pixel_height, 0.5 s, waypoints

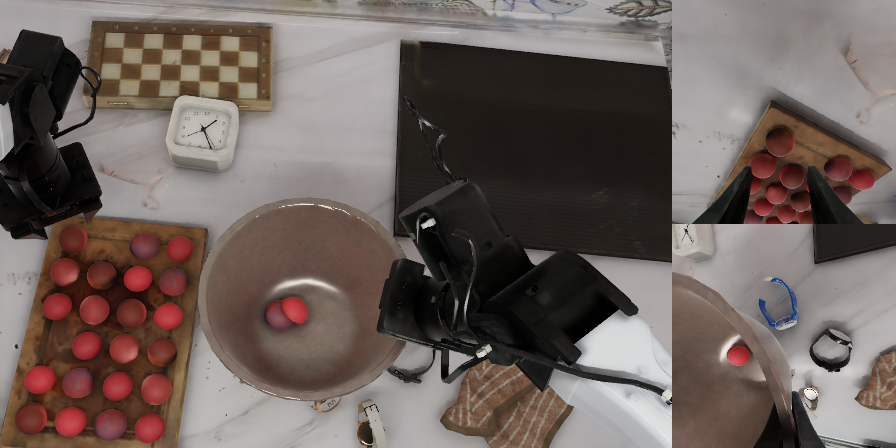R 122 703 241, -27 92 30, 94 32 -15, 8. L -241 791 365, 1 100 -1, 89 0 45, 48. Camera 863, 8 90 42, 100 -8 0

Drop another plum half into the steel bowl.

R400309160500500500492 L072234033501500500501
